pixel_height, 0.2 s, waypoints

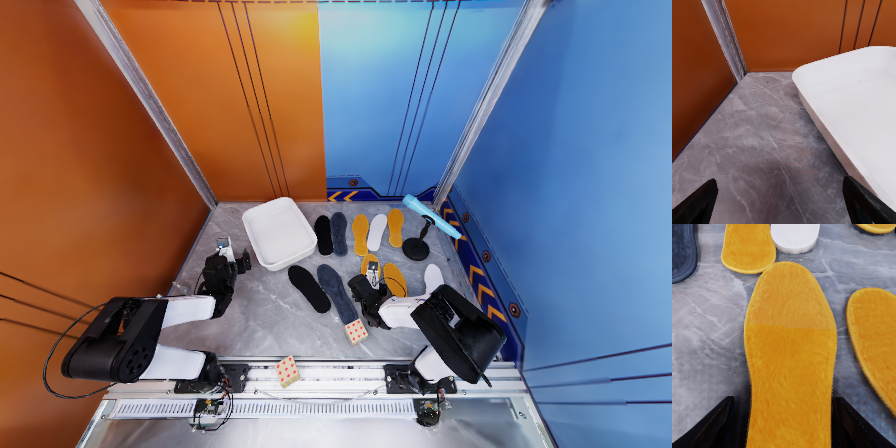R 123 774 355, 12 68 73, 99 -2 -14, 69. L -395 678 437, -27 32 91, 96 14 24, 92. Camera 788, 0 76 65, 100 1 0

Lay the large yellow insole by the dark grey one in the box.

R369286012500501500492
